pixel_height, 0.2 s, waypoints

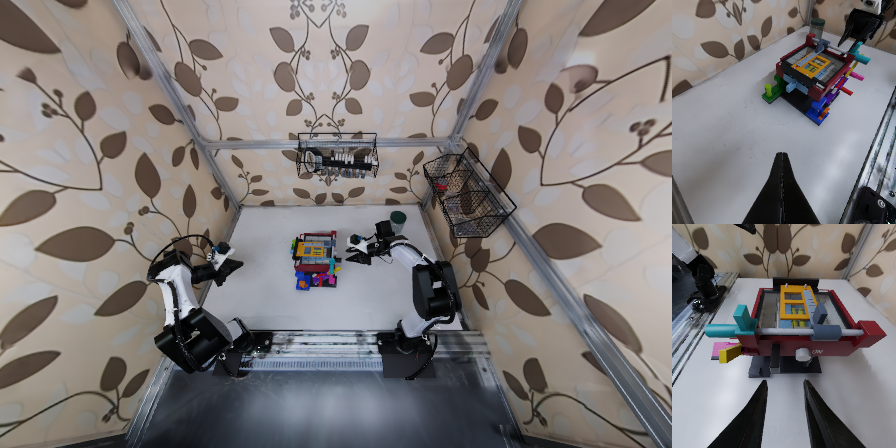R 38 743 443, -89 45 6, 6 -3 100, 37. L -379 672 365, 61 56 56, 67 0 -74, 0. Camera 896, -2 77 64, 100 2 0

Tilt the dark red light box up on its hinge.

R347257149499499499501 L240264225
